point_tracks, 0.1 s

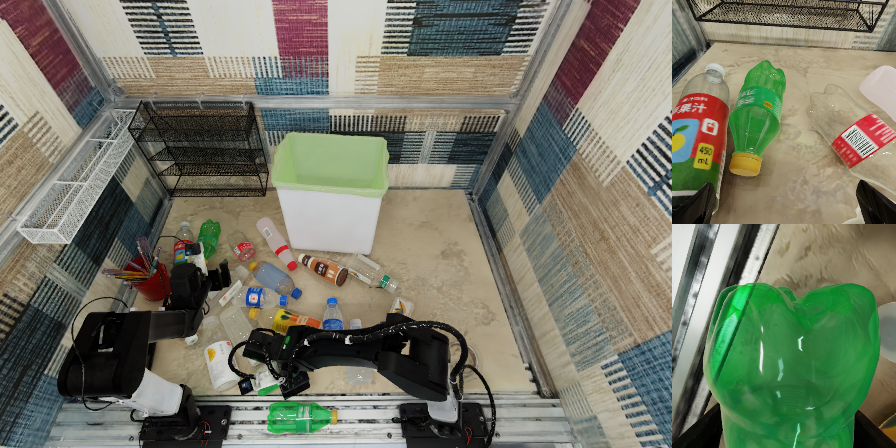R -127 374 833, -20 54 82, -44 -80 42, 80. L -373 121 967, -9 -44 90, 99 -10 5, 93. Camera 914, 0 -61 -79
0: (289.9, 362.0, 0.735)
1: (293.5, 391.0, 0.812)
2: (278.8, 352.1, 0.854)
10: (197.6, 290.1, 0.859)
11: (228.8, 263.0, 0.969)
12: (190.0, 267.1, 0.964)

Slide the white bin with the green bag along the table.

0: (293.5, 350.4, 0.696)
1: (295.0, 381.7, 0.774)
2: (281.8, 339.8, 0.817)
10: (197.6, 290.1, 0.859)
11: (228.7, 263.0, 0.969)
12: (189.9, 267.1, 0.964)
